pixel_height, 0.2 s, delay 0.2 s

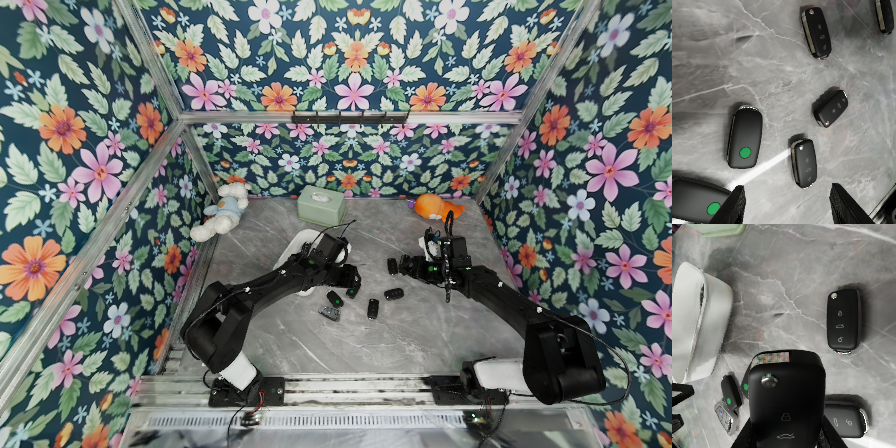R 226 775 443, -59 67 45, 76 64 4, 32. L 50 781 409, 57 79 24, 81 -49 -32, 55. Camera 896, 0 78 63, 100 0 0

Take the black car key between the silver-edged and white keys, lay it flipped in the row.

R430267072453489428483 L349288065496524568501
